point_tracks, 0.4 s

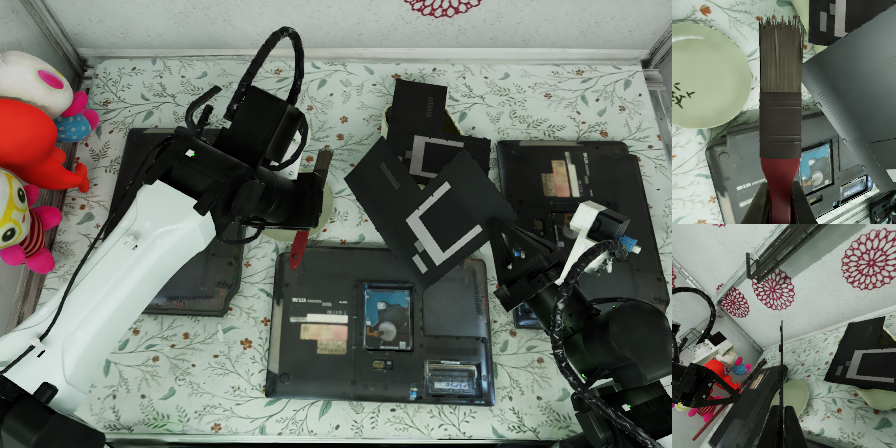R 196 6 613, -52 -78 34, 68 -13 72, 2. L -37 -18 686, 39 13 91, 92 2 -40, 12. Camera 821, 0 -39 -92
0: (564.9, 312.4, 0.572)
1: (494.2, 229.8, 0.605)
2: (502.2, 227.4, 0.621)
10: (262.6, 194.5, 0.577)
11: (319.9, 210.6, 0.680)
12: (298.4, 210.3, 0.693)

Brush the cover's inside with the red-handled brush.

0: (564.9, 312.4, 0.572)
1: (494.5, 229.7, 0.606)
2: (501.9, 227.5, 0.620)
10: (269.1, 193.8, 0.658)
11: (302.1, 203.8, 0.773)
12: (289.6, 202.6, 0.778)
